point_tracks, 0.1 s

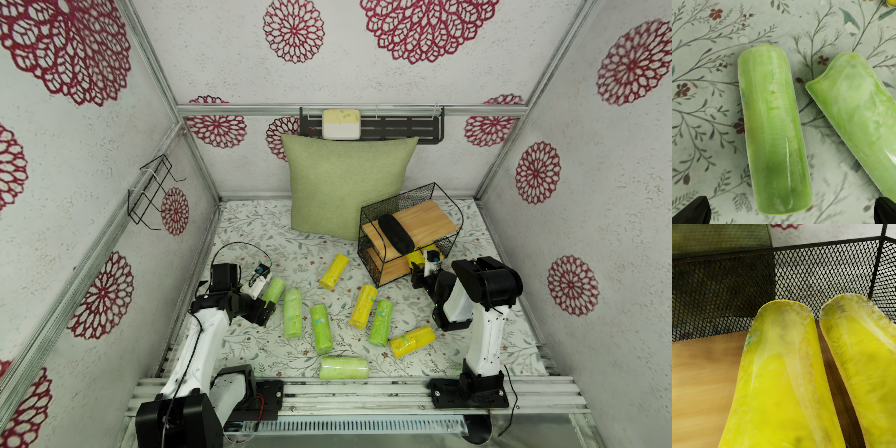R 290 137 996, -24 -58 78, 97 -14 20, 41. L -228 238 837, 24 23 94, 87 37 -31, 92. Camera 898, 0 -63 -78
0: (434.3, 287.6, 0.902)
1: (409.1, 263.8, 0.989)
2: (424.7, 260.9, 1.002)
10: (237.5, 304.5, 0.724)
11: (275.2, 311.7, 0.820)
12: (245.9, 294.6, 0.855)

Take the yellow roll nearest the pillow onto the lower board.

0: (434.3, 287.4, 0.904)
1: (415.0, 262.5, 0.997)
2: (420.1, 261.7, 1.000)
10: (237.5, 304.5, 0.724)
11: (275.3, 311.8, 0.820)
12: (245.7, 294.5, 0.855)
